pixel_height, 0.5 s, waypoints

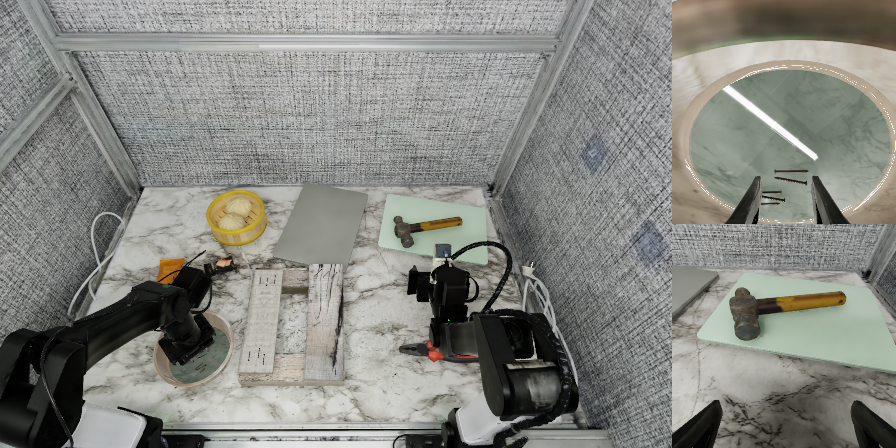R 242 798 517, 7 42 90, 100 -5 -6, 92. L -316 851 330, -1 100 -2, 73 2 68, 32. Camera 872, 0 77 64, 100 0 0

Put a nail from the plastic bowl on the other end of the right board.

R434271074 L199351020503498499501
